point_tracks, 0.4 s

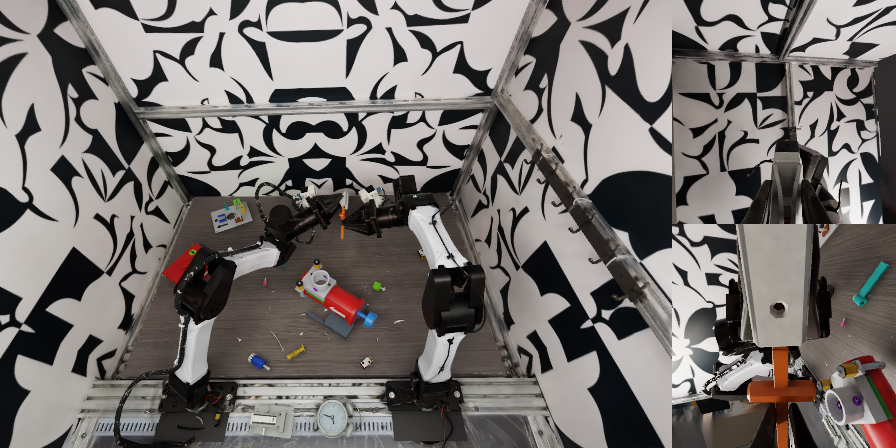R 29 -1 818, -96 16 25, 29 56 77, 7. L 12 -73 875, 85 -52 9, -25 -56 -79, 19. Camera 921, -2 -62 -78
0: (389.7, 216.5, 0.788)
1: (345.2, 220.8, 0.808)
2: (347.8, 226.2, 0.829)
10: (305.3, 220.3, 0.864)
11: (338.6, 195.4, 0.859)
12: (341.7, 203.5, 0.890)

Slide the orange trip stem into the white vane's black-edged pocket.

0: (390.2, 216.0, 0.786)
1: (345.9, 220.7, 0.810)
2: (347.8, 224.8, 0.825)
10: (306.0, 221.0, 0.860)
11: (340.7, 198.7, 0.860)
12: (342.4, 202.9, 0.876)
